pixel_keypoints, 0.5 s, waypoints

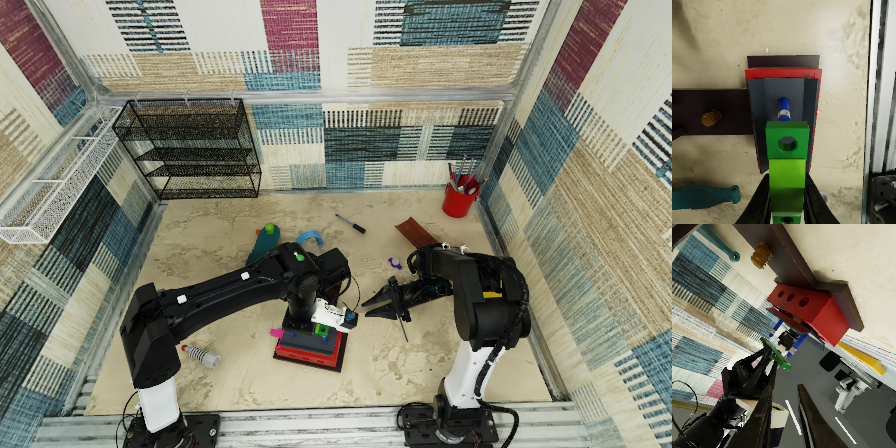R 78 205 809, -93 35 11, 35 94 1, 22. L -69 232 769, -1 65 76, -21 74 -64, 23. Camera 881, -2 -63 -77

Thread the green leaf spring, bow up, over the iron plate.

R580603500530616500534637500 L470619523469661531471649511
